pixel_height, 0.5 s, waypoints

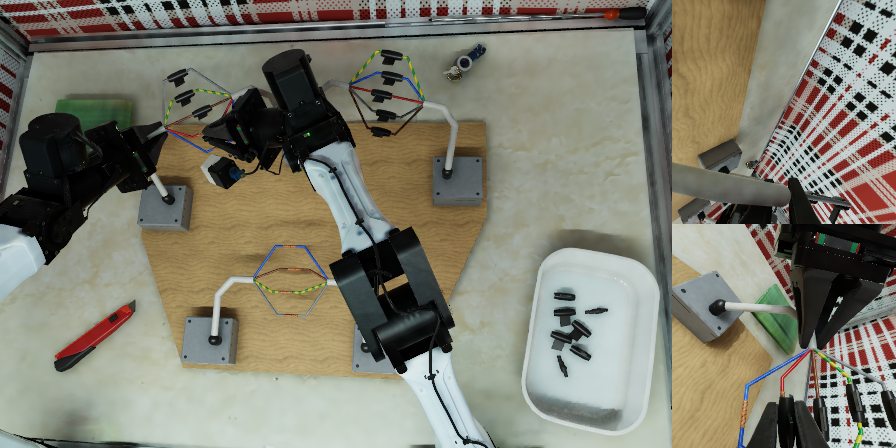R -299 797 367, -94 33 10, -23 -81 54, 10. L -388 789 373, 36 59 72, -30 -66 69, 10. Camera 942, -14 95 26, 99 14 0

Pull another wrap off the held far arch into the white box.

R330183152480552483490 L157132152500500500490
